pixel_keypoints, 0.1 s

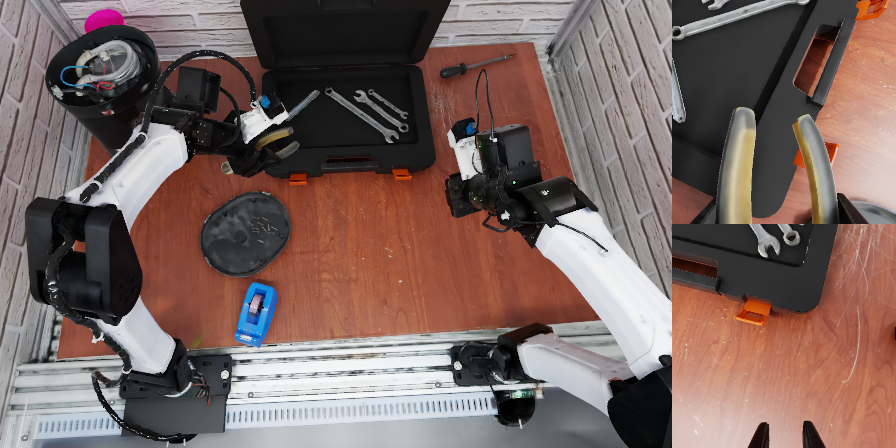R 218 -71 767, -19 -20 96, 95 -29 12, 18. L -132 -148 829, 58 -1 81, 46 83 -32, 60. Camera 856, 1 -35 -94

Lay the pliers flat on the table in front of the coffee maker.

R654454500608446500629436500 L345407428407428444398404429
